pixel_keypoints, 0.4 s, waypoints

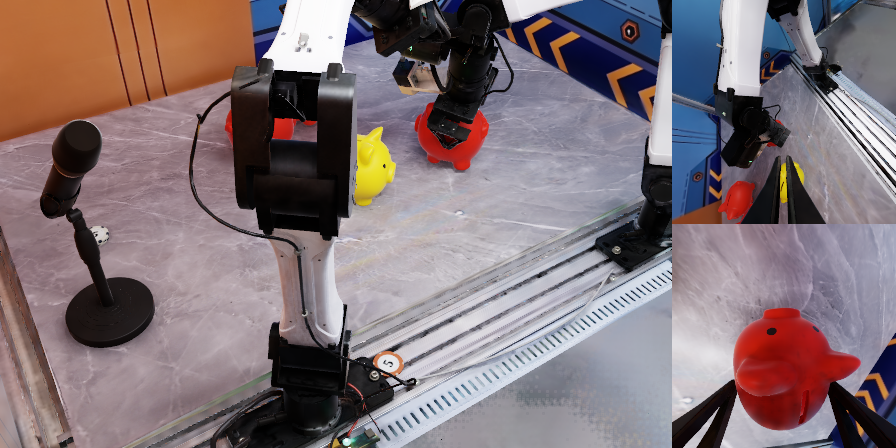R 203 -172 1135, 5 43 90, 43 -82 37, 93. L 125 -232 832, 71 18 68, 11 93 -36, 7. Camera 712, 0 -75 -66

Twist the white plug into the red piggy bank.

R628292509612383515628332502 L536155500604231499600200501
